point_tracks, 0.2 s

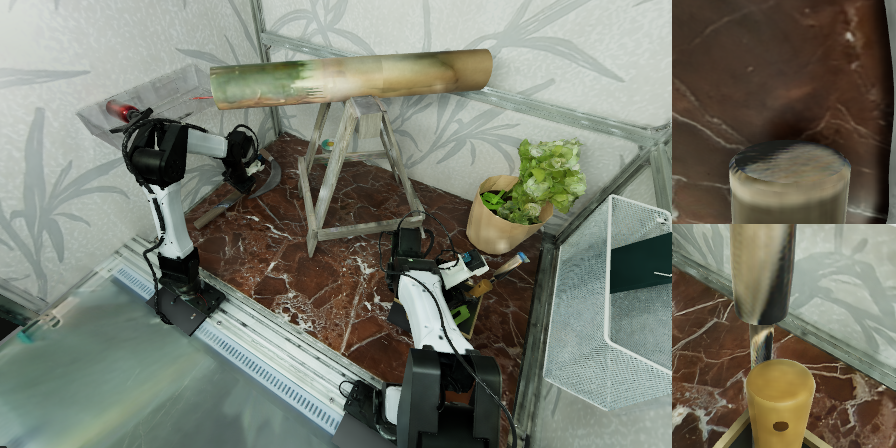R 293 147 658, 91 21 36, 9 75 -66, 46. L -335 -126 1069, -9 38 92, 79 59 -17, 34. Camera 782, 0 -62 -78
0: (423.8, 282.4, 0.615)
1: (461.4, 277.0, 0.680)
2: (472.7, 303.6, 0.636)
10: (236.6, 171.4, 0.959)
11: (249.4, 193.6, 1.065)
12: (238.5, 185.1, 1.074)

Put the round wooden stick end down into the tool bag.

0: (416.2, 283.8, 0.588)
1: (457.1, 280.9, 0.651)
2: (467.5, 309.2, 0.605)
10: (238.6, 164.9, 0.892)
11: (248.4, 179.2, 1.009)
12: (244.4, 175.1, 1.010)
